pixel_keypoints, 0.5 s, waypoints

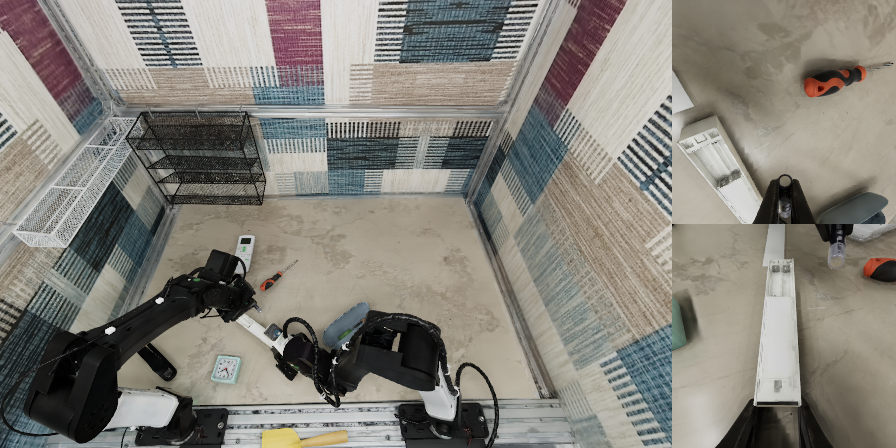R -156 334 864, -68 -2 73, 57 -65 51, 28. L -234 219 876, 30 34 89, 68 -73 5, 9. Camera 890, -1 -64 -77

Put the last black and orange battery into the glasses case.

R469705499438690504446676493 L427572507453594492445597499
